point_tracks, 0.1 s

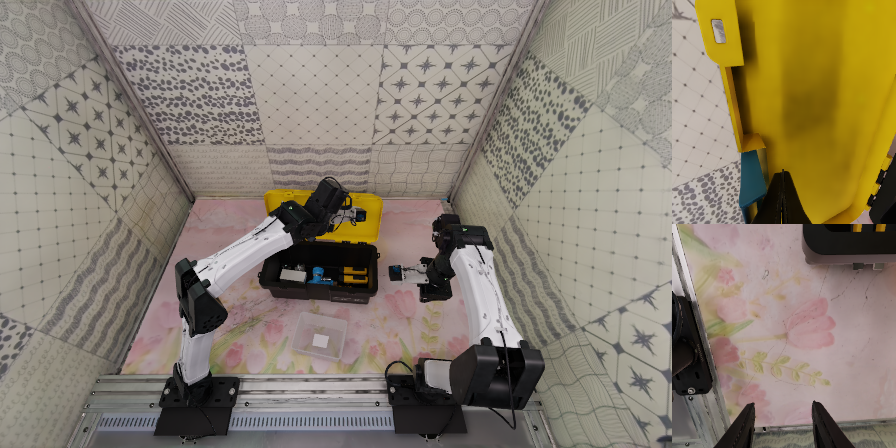R 233 182 732, -14 62 77, 9 -77 64, 42. L -30 -54 805, 7 -29 95, -8 95 30, 2. Camera 882, 0 -64 -77
0: (442.3, 269.5, 0.640)
1: (424.2, 302.7, 0.712)
2: (421.5, 281.3, 0.752)
10: (320.7, 216.5, 0.690)
11: (325.5, 209.4, 0.808)
12: (326.0, 202.1, 0.801)

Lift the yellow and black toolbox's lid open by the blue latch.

0: (442.4, 269.6, 0.640)
1: (424.2, 302.6, 0.712)
2: (421.6, 281.5, 0.751)
10: (321.1, 215.5, 0.688)
11: (326.4, 210.8, 0.808)
12: (327.2, 198.5, 0.797)
